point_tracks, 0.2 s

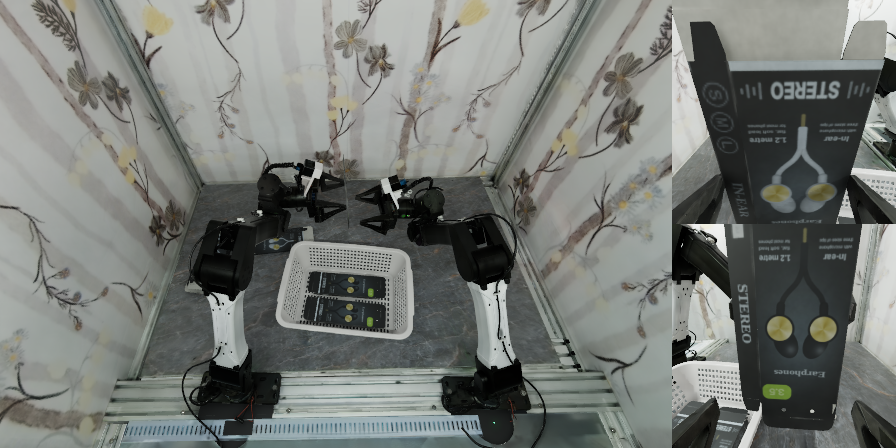R 75 -41 891, -99 3 -11, -9 -75 66, 94. L 14 -78 845, 100 -4 -7, -1 77 -64, 89. Camera 883, -2 -61 -79
0: (403.6, 208.7, 0.904)
1: (365.6, 224.7, 0.854)
2: (359.7, 195.8, 0.929)
10: (297.1, 197.1, 0.854)
11: (341.1, 209.9, 0.810)
12: (341.2, 181.0, 0.880)

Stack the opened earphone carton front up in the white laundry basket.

0: (404.2, 207.1, 0.904)
1: (365.7, 222.2, 0.855)
2: (360.7, 192.6, 0.929)
10: (296.9, 198.7, 0.855)
11: (341.0, 210.5, 0.812)
12: (340.6, 181.9, 0.880)
